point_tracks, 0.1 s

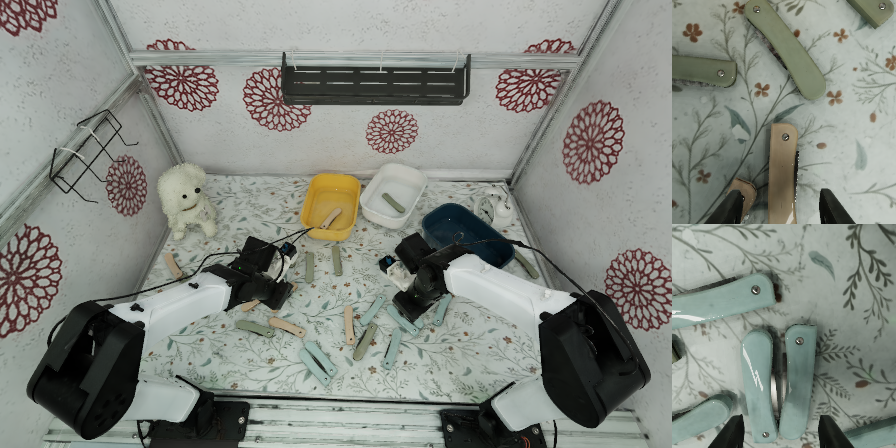R 177 202 784, -8 53 84, 77 -50 40, 46. L -140 166 824, 27 24 93, 83 43 -36, 45. Camera 792, -1 -63 -77
0: (424.5, 288.9, 0.683)
1: (399.5, 315.2, 0.771)
2: (418.0, 298.8, 0.797)
10: (257.8, 286.3, 0.712)
11: (291.3, 295.5, 0.813)
12: (271.6, 282.7, 0.836)

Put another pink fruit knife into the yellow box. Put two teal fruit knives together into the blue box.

0: (424.4, 288.9, 0.683)
1: (399.1, 315.6, 0.771)
2: (418.4, 298.5, 0.798)
10: (257.9, 286.2, 0.712)
11: (291.4, 295.6, 0.812)
12: (271.5, 282.6, 0.836)
